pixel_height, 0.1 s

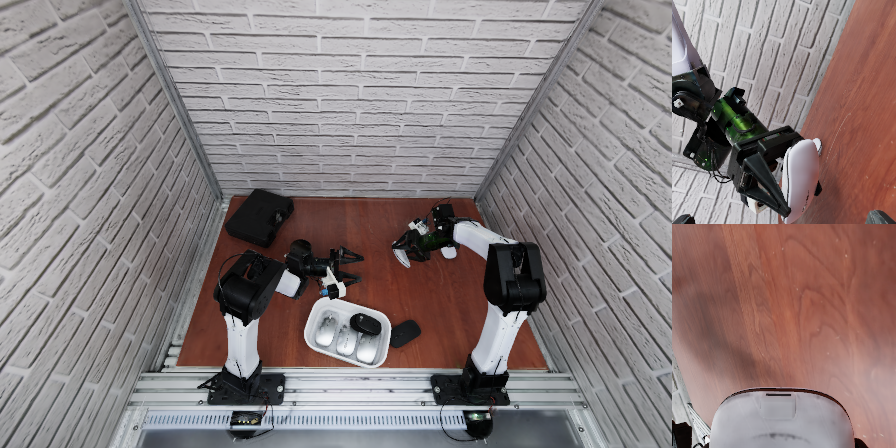R 240 788 520, -73 67 13, 65 74 -17, 55. L 83 724 410, 100 1 -4, -2 95 -32, 79. Camera 882, 2 78 63, 100 -2 0

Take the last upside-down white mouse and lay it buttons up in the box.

R392248131498504532485 L358269158500500500501
